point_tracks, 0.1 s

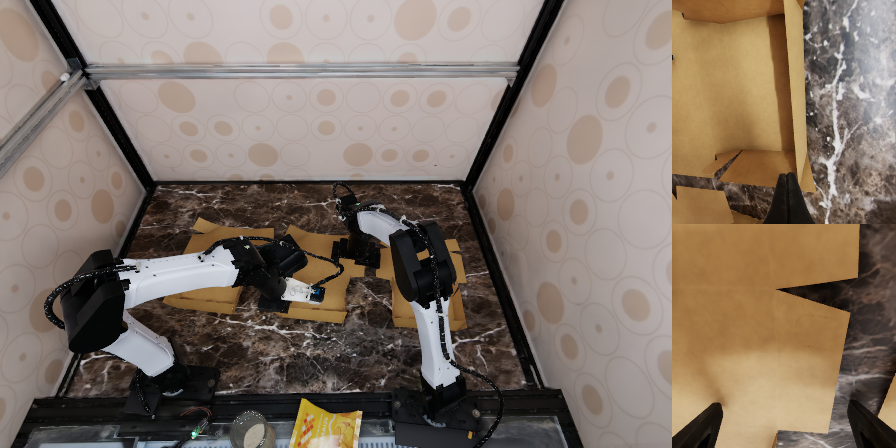R 53 124 1014, -6 62 78, 99 13 -2, 93. L -121 190 860, 21 49 85, -17 87 -46, 0. Camera 887, 1 -62 -78
0: (358.4, 242.5, 0.920)
1: (335.0, 263.2, 1.016)
2: (372.8, 268.3, 1.013)
10: (270.2, 283.2, 0.758)
11: (286.9, 303.4, 0.855)
12: (288.8, 295.7, 0.865)

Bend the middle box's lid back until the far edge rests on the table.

0: (355.7, 244.8, 0.924)
1: (334.1, 265.8, 1.018)
2: (368.6, 270.2, 1.016)
10: (270.3, 283.2, 0.758)
11: (286.9, 303.5, 0.855)
12: (288.8, 295.7, 0.865)
